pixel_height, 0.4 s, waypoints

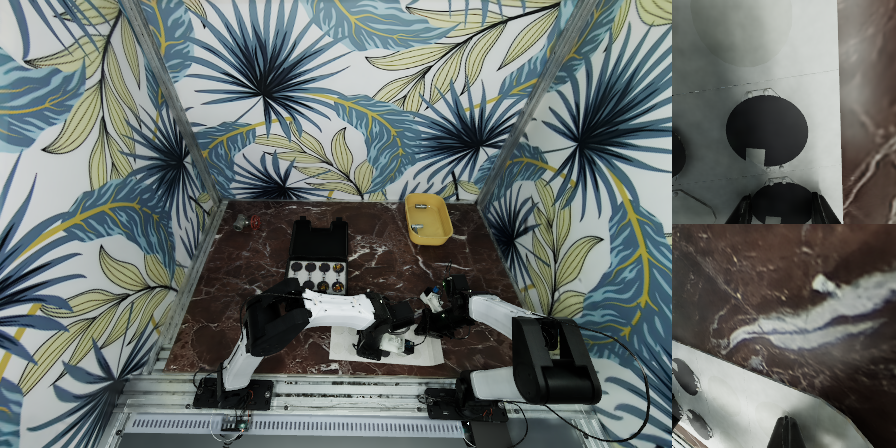R 256 856 320, -50 86 4, 86 50 -5, 0. L 102 855 269, 3 100 -2, -22 -1 -97, 33. Camera 870, 0 75 66, 100 -1 0

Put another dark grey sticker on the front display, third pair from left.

R420335005496501495500 L369348019472499506495
